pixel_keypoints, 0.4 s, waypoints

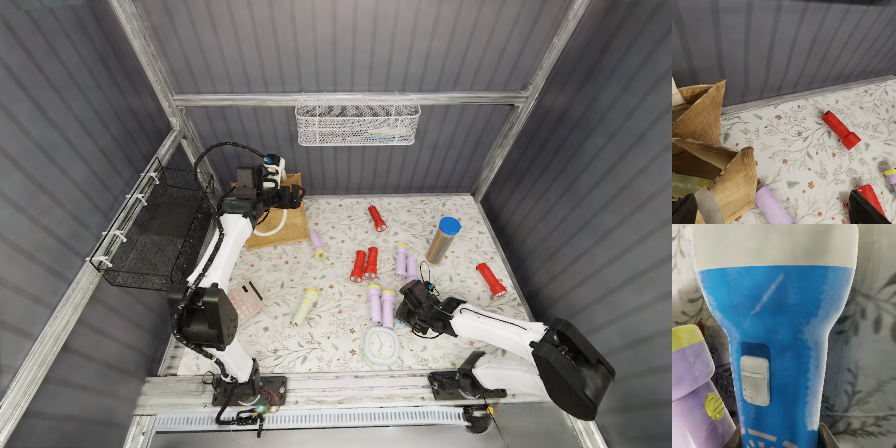R 219 297 888, -20 30 93, 82 57 -1, 33. L -141 -103 851, 43 -29 85, 90 13 -41, 85. Camera 903, -1 -62 -78

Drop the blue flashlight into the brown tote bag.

R593627430571626438577631438 L437475483481466453454457482
